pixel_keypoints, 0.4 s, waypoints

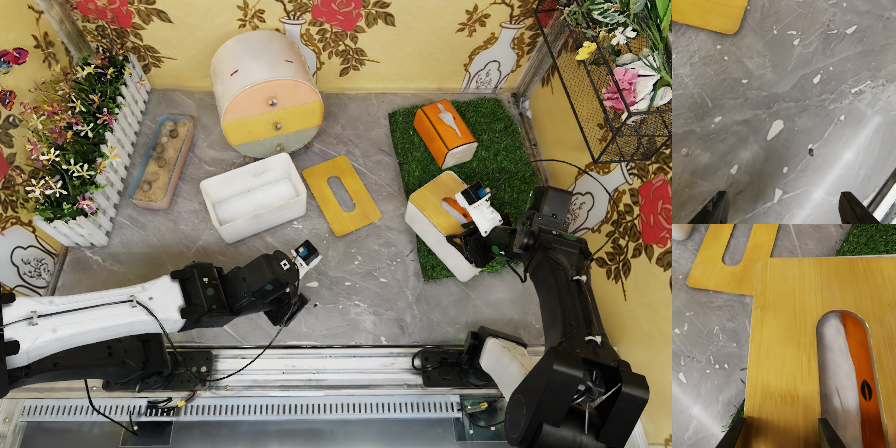R 249 19 806, -46 -12 88, 79 -50 35, 44. L -81 125 774, 41 6 91, 65 68 -34, 64. Camera 846, 2 -46 -89

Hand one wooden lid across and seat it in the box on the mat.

R674528497615521502632502495 L423605500473622499445571502
